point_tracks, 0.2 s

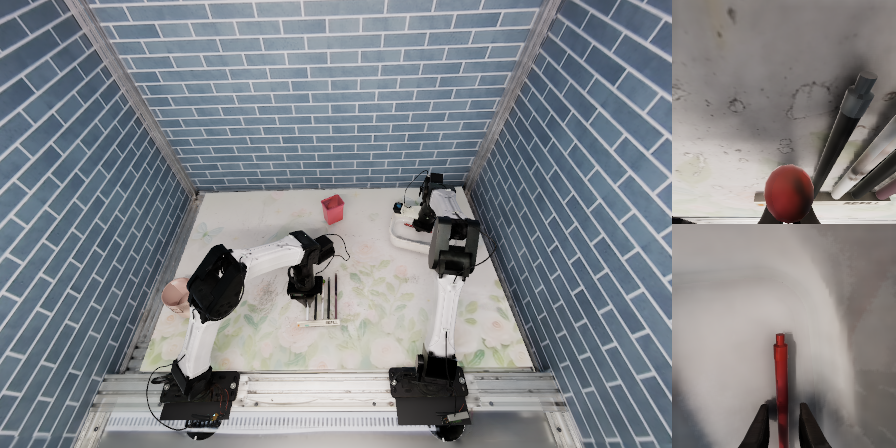R 313 10 1075, 0 42 91, 39 -83 39, 20. L -89 251 903, 3 82 57, 100 -3 -2, 8. Camera 882, -3 -62 -79
0: (429.0, 212.0, 0.966)
1: (418.0, 231.2, 1.067)
2: (421.0, 222.3, 1.083)
10: (304.2, 276.2, 0.835)
11: (312.1, 303.5, 0.903)
12: (303.3, 303.7, 0.904)

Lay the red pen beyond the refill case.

0: (428.8, 212.1, 0.968)
1: (417.7, 231.4, 1.069)
2: (420.7, 222.4, 1.085)
10: (304.2, 276.2, 0.835)
11: (311.5, 303.5, 0.903)
12: (303.9, 303.7, 0.904)
